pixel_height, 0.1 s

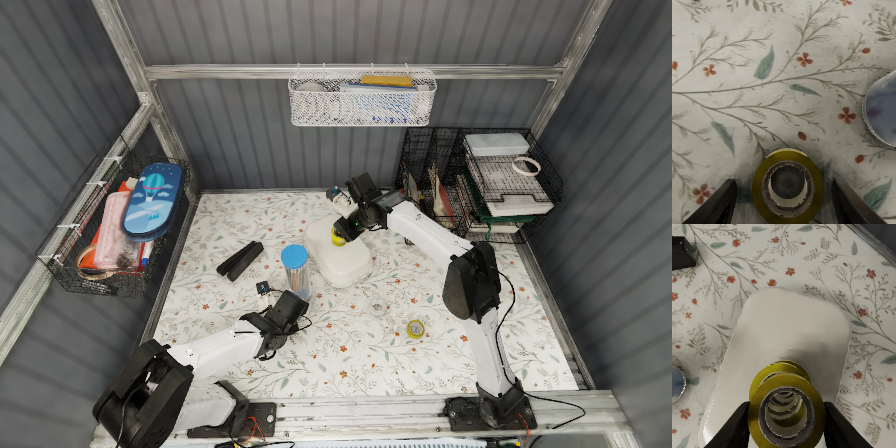R 19 749 597, -42 82 38, 67 0 74, 47. L -176 868 364, -21 82 54, 94 1 34, 69. Camera 889, 0 77 63, 100 0 0

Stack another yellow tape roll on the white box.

R341228138501500501456 L274320018500501499501
